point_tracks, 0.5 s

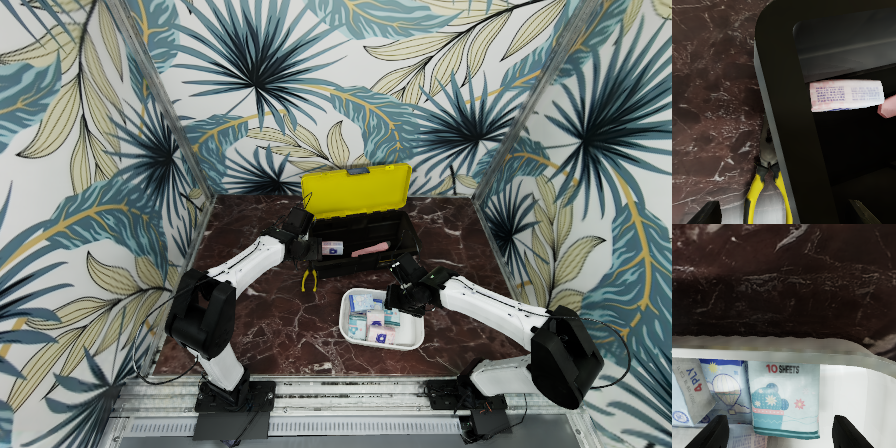R 182 247 839, -18 46 87, 96 26 6, 58. L -91 91 900, 18 20 96, 98 -6 -17, 69. Camera 880, 2 -63 -78
0: (413.4, 296.8, 0.734)
1: (384.2, 302.7, 0.837)
2: (408.9, 309.2, 0.841)
10: (296.2, 247.8, 0.785)
11: (321.3, 251.4, 0.893)
12: (294.8, 252.7, 0.908)

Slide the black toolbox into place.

0: (413.5, 296.8, 0.734)
1: (384.2, 302.7, 0.837)
2: (408.9, 309.2, 0.841)
10: (305.6, 254.4, 0.824)
11: (323.9, 254.3, 0.942)
12: (298.3, 259.8, 0.942)
